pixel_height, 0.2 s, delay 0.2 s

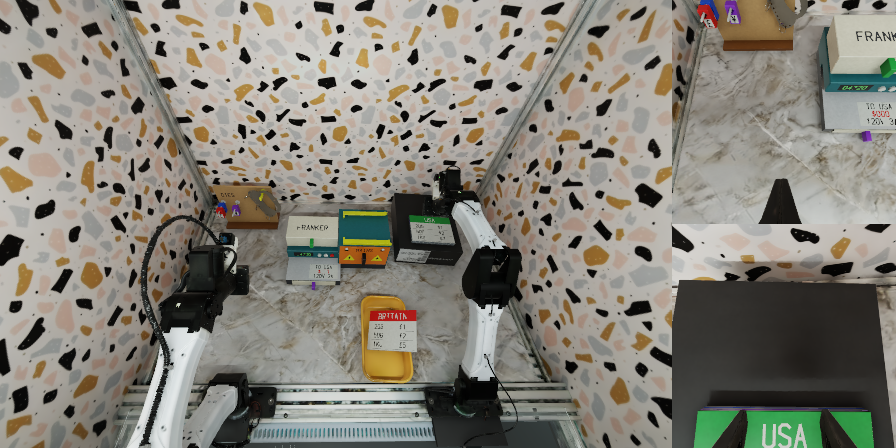R 367 759 690, 4 81 59, 100 0 -6, 50. L -248 657 366, 0 71 71, 100 0 1, 0. Camera 905, 1 78 63, 100 -2 0

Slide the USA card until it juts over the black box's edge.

R430208129502501500501 L238272248500500500500
